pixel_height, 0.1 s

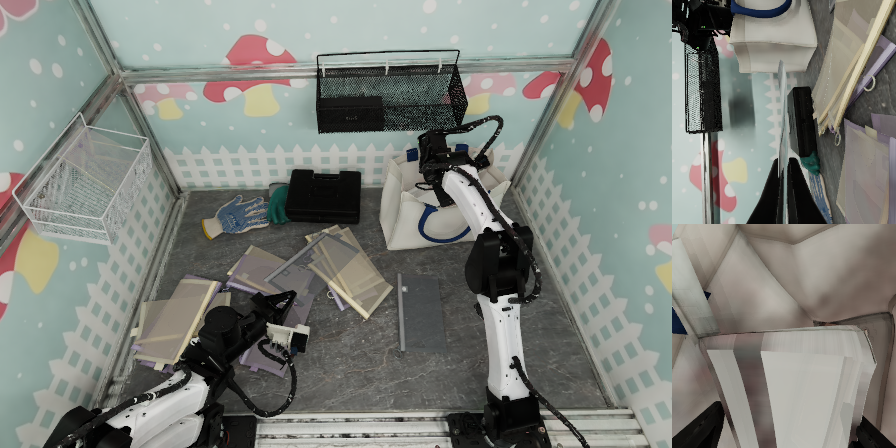R 306 709 735, 43 72 55, 33 44 -84, 83. L -111 734 400, 66 15 74, -10 99 -12, 1. Camera 886, -1 77 64, 100 1 0

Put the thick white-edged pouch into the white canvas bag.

R450191158494507510481 L291296152500500500499
